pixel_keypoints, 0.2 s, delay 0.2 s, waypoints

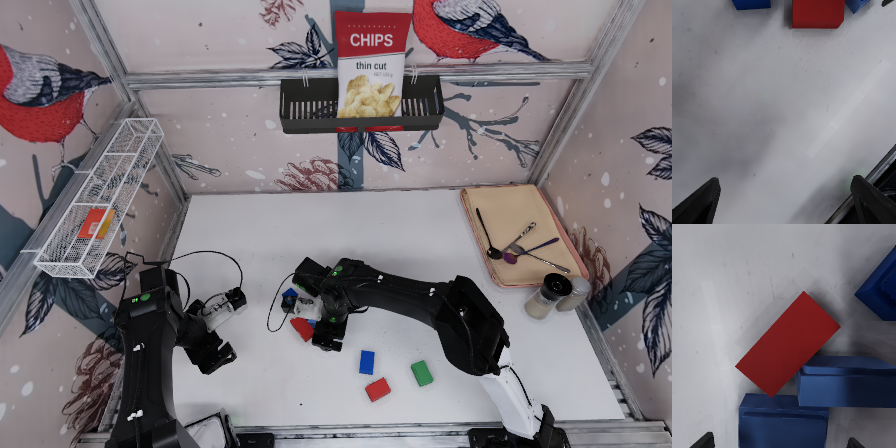R -16 254 890, -13 61 78, 19 -76 63, 90. L -247 248 781, 28 43 86, 64 58 -50, 90. Camera 885, -2 -64 -77

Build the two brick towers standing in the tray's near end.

R499628517488691517497629515 L349657500398703500373646500
